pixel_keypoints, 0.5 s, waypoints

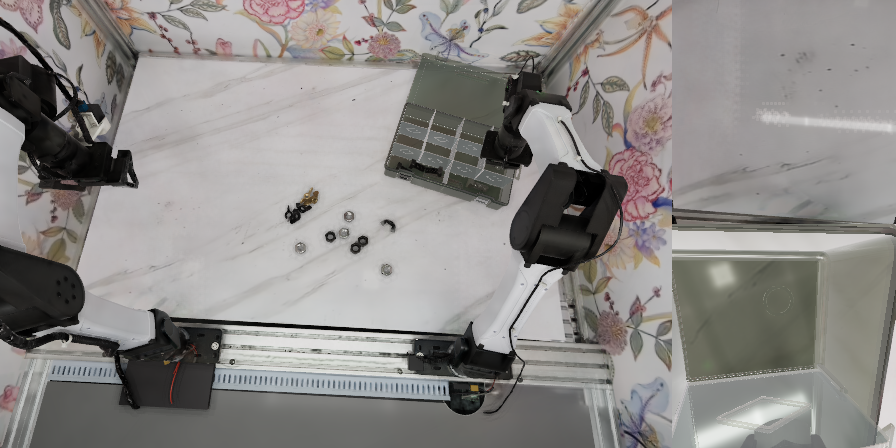R 395 -145 836, 25 24 94, 92 24 -31, 24. L -426 -75 648, 0 32 95, 100 -4 2, 95. Camera 792, 0 -31 -95

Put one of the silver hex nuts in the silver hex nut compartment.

R674376503660410498668412506 L225390500
